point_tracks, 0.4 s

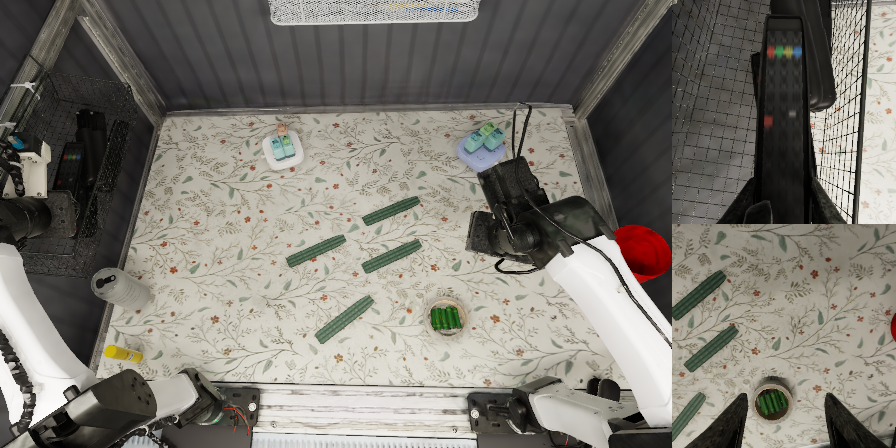R 281 27 708, 13 7 99, 97 20 -14, 55. L -449 -25 642, -18 -16 97, 98 -3 18, 35. Camera 868, -6 -43 -90
0: (513.3, 236.0, 0.589)
1: (471.1, 234.6, 0.713)
2: (513.8, 243.3, 0.703)
10: (16.0, 219.6, 0.526)
11: (78.9, 208.3, 0.647)
12: (41.6, 209.2, 0.638)

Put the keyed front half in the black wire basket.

0: (512.1, 235.1, 0.599)
1: (472.6, 235.4, 0.723)
2: (515.5, 244.9, 0.709)
10: (12.2, 218.1, 0.521)
11: (61.9, 205.6, 0.638)
12: (47.9, 206.0, 0.634)
